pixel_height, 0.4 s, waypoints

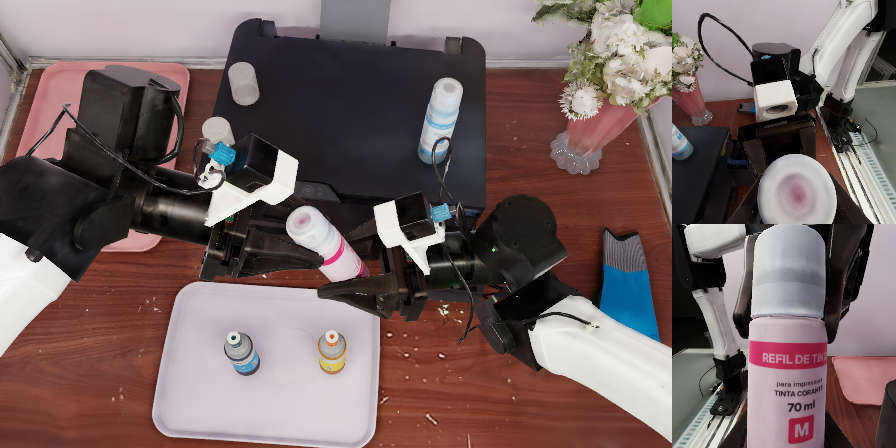R -7 546 228, -99 -6 -11, -12 7 99, 36. L -22 480 233, 94 31 -11, -12 0 -99, 36. Camera 830, 0 89 46, 100 0 0

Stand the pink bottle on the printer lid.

R328272282500500500522 L312236354501501499484
